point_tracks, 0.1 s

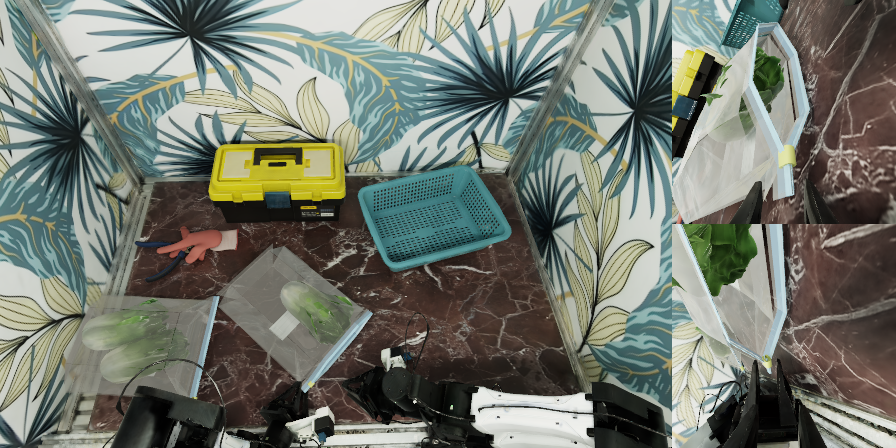R 30 348 872, -76 10 64, 44 81 39, 27. L -78 366 907, 35 -57 75, 41 81 43, 27. Camera 996, 1 -56 -83
0: (399.0, 398.8, 0.795)
1: (345.5, 381.6, 0.863)
2: (354.9, 396.1, 0.881)
10: (275.5, 443.8, 0.817)
11: (305.1, 397.8, 0.917)
12: (295.5, 384.1, 0.896)

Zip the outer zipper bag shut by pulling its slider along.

0: (399.1, 398.8, 0.795)
1: (345.4, 381.4, 0.863)
2: (355.1, 396.3, 0.882)
10: (274.5, 443.4, 0.818)
11: (304.8, 398.3, 0.918)
12: (294.9, 384.0, 0.898)
